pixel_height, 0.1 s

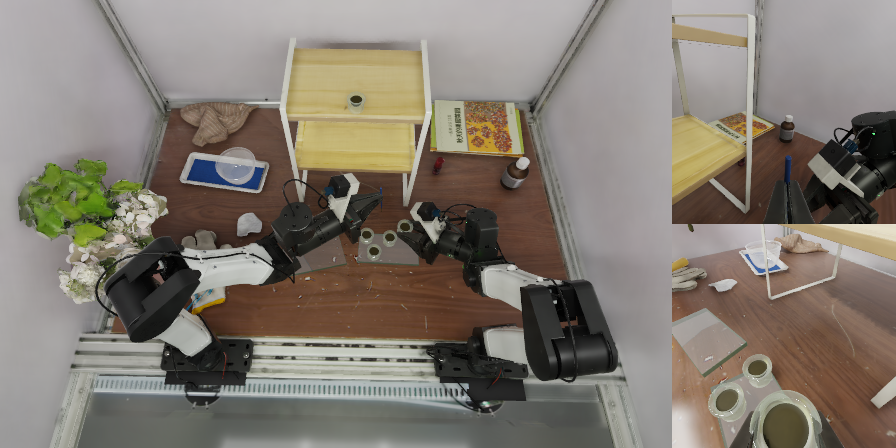R 148 852 422, -78 35 51, 55 2 83, 33. L 67 707 421, 86 -4 50, 50 -9 -86, 2. Camera 949, -2 89 46, 100 2 0

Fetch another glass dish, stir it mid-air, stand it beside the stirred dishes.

R404241082500496500493 L354202214489487504498
